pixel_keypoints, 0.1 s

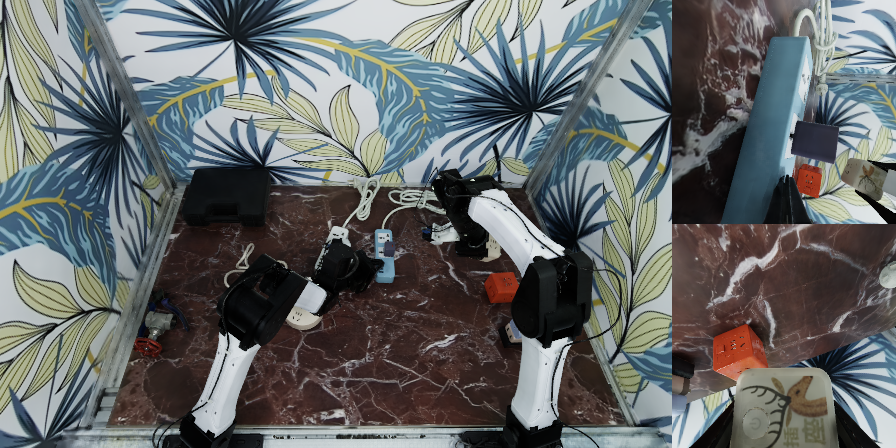R 347 50 918, 49 41 77, 18 -91 37, 57. L 115 105 1006, 75 -21 63, 30 -74 -60, 0. Camera 890, 2 -62 -78

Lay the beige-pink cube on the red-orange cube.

R641525508664562493660542485 L509581503543559504541567504
